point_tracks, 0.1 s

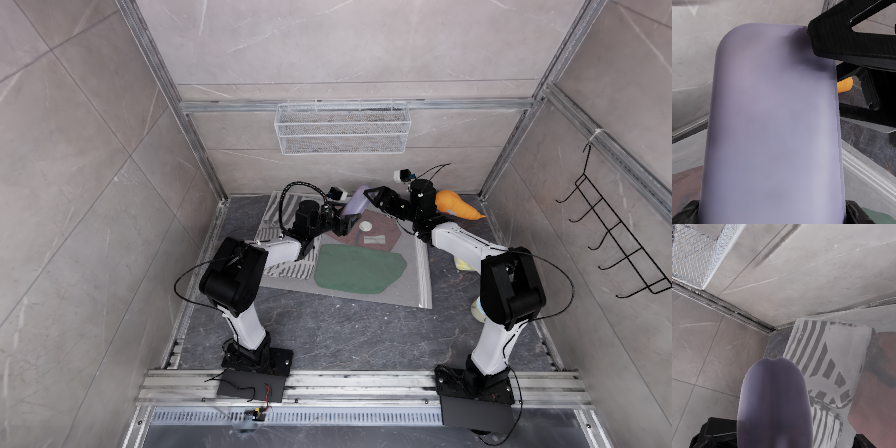R 118 -88 880, -72 -36 60, 53 27 80, 66. L 50 -40 898, 79 -35 51, 62 53 -59, 61. Camera 884, -1 -62 -78
0: (404.4, 209.1, 0.808)
1: (366.4, 192.1, 0.846)
2: (377.8, 201.4, 0.914)
10: (321.5, 224.8, 0.837)
11: (359.1, 218.2, 0.874)
12: (343.2, 205.9, 0.922)

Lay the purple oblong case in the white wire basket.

0: (404.1, 207.8, 0.805)
1: (366.2, 190.3, 0.842)
2: (377.5, 199.4, 0.911)
10: (321.5, 224.8, 0.837)
11: (355.0, 215.0, 0.886)
12: (347.0, 208.8, 0.910)
